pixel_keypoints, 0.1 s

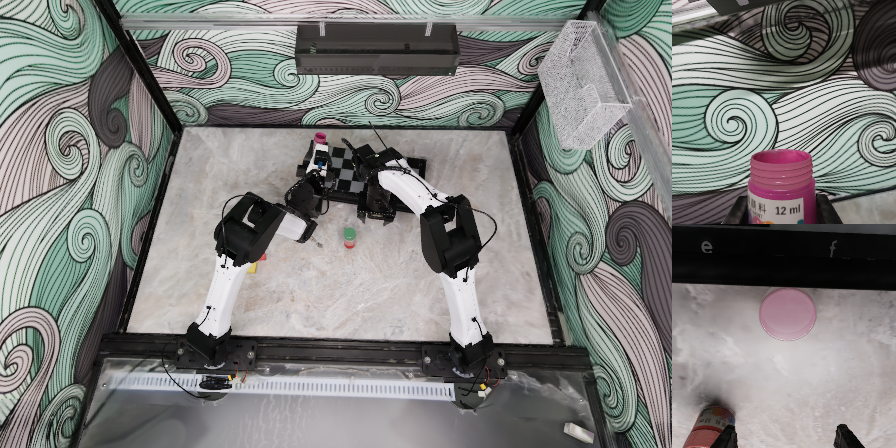R 108 -9 1059, 0 52 85, 99 13 -8, 52. L -48 -215 1043, 10 -97 22, 98 14 17, 32. Camera 995, -2 -46 -89

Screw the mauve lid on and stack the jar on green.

R541455498525487502552493499 L477444498485384495478382500
